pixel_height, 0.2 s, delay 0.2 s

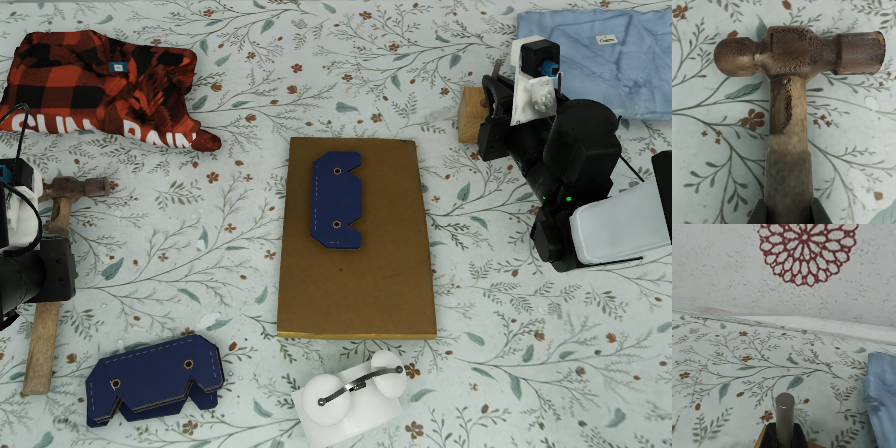R 200 604 523, -29 14 95, 96 0 29, 7. L -321 668 317, -4 81 59, 100 0 7, 23. Camera 696, 1 88 48, 100 -1 0

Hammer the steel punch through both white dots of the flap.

R492093079500500500493 L054265019499500501525
